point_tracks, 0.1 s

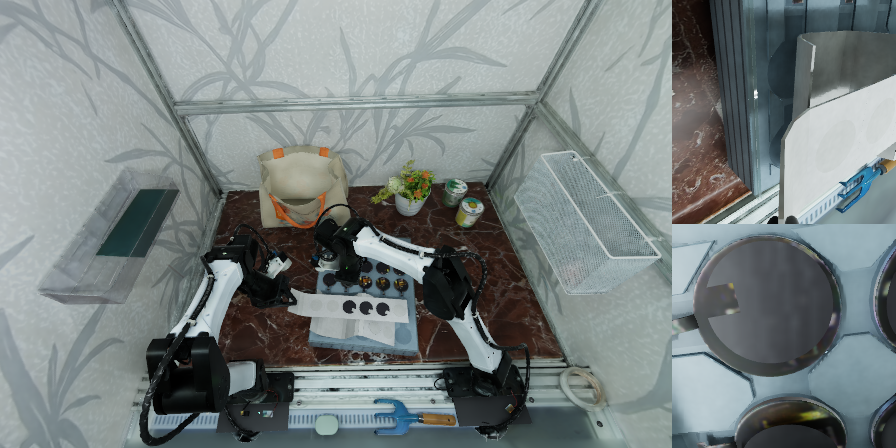R 43 171 879, 5 60 80, 24 -78 58, 34. L -119 211 762, 65 51 57, 75 -34 -56, 0. Camera 881, -3 -60 -80
0: (349.3, 259.4, 0.783)
1: (347.8, 286.7, 0.863)
2: (351.4, 271.2, 0.894)
10: (256.2, 284.7, 0.694)
11: (294.7, 301.2, 0.756)
12: (289.6, 302.6, 0.767)

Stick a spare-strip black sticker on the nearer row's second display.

0: (348.9, 258.9, 0.783)
1: (347.6, 285.7, 0.864)
2: (351.0, 271.3, 0.893)
10: (256.2, 284.6, 0.694)
11: (294.6, 301.1, 0.756)
12: (289.7, 302.5, 0.767)
